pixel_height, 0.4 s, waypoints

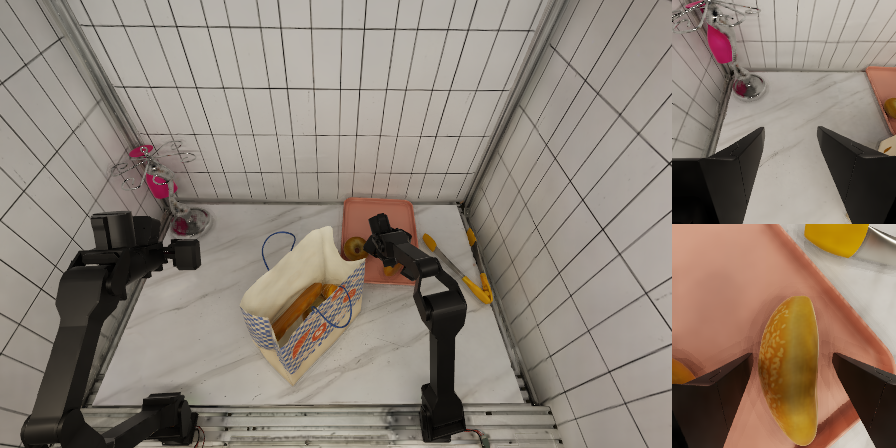R 203 881 588, 31 86 39, 78 1 -63, 73. L -371 595 431, 1 64 77, 100 -1 0, 48. Camera 915, 1 76 65, 100 -1 0

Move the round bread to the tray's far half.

R395260035500500500498 L171247320500500500501
